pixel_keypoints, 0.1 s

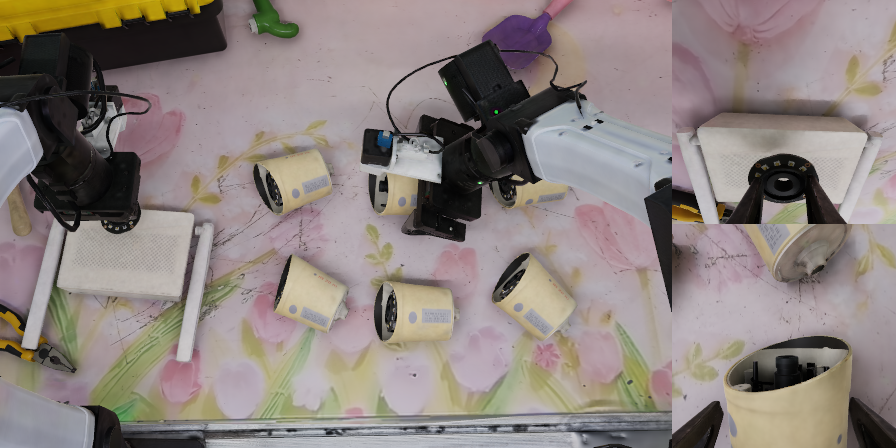R 93 -38 892, -47 25 84, 10 -94 34, 92. L -251 -16 853, 8 33 94, 100 1 -9, 32. Camera 861, -7 -33 -94

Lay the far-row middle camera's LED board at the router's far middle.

R651387465581509467586371469 L240419504291481506274481502
